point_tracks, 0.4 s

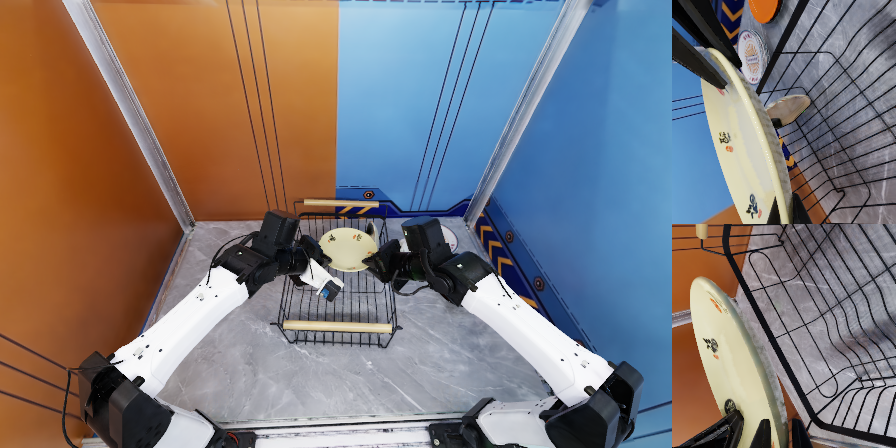R 81 97 699, -62 7 78, 40 89 23, 10. L -24 90 701, 62 10 78, -50 82 29, 5. Camera 852, 1 -70 -71
0: (409.4, 266.1, 0.605)
1: (366.8, 258.7, 0.696)
2: (371.3, 269.1, 0.703)
10: (289.7, 260.5, 0.608)
11: (323.8, 264.7, 0.705)
12: (328.8, 256.6, 0.698)

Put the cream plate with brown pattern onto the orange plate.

0: (409.4, 266.2, 0.606)
1: (367.6, 260.5, 0.697)
2: (370.6, 267.5, 0.702)
10: (289.7, 260.4, 0.608)
11: (324.2, 263.7, 0.704)
12: (328.2, 257.3, 0.699)
